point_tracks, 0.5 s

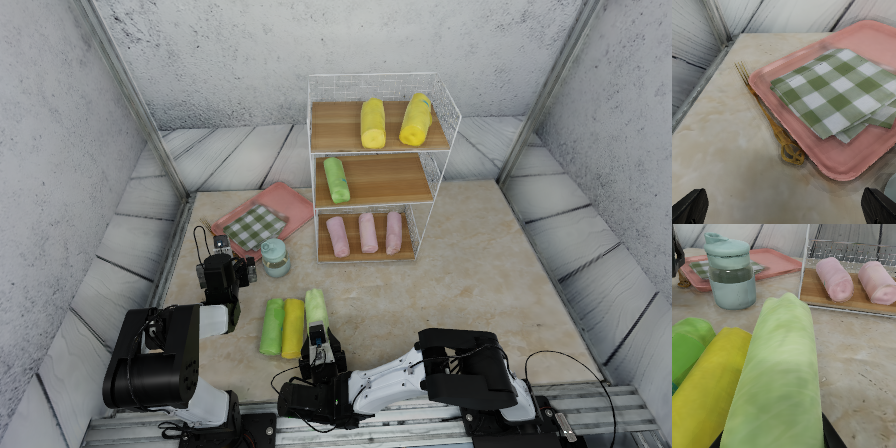R -41 266 781, -16 -55 82, 98 -17 8, 41. L -295 104 889, -26 -37 89, 97 -12 23, 93. Camera 830, 0 -64 -76
0: (325.7, 381.9, 0.682)
1: (306.6, 337.0, 0.778)
2: (331.6, 332.1, 0.783)
10: (226.7, 285.6, 0.782)
11: (249.7, 259.0, 0.902)
12: (206.9, 265.1, 0.876)

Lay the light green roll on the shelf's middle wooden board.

0: (342.8, 349.5, 0.638)
1: (331.1, 302.8, 0.734)
2: (339.8, 301.5, 0.735)
10: (226.7, 285.6, 0.782)
11: (249.6, 258.9, 0.902)
12: (206.9, 265.1, 0.876)
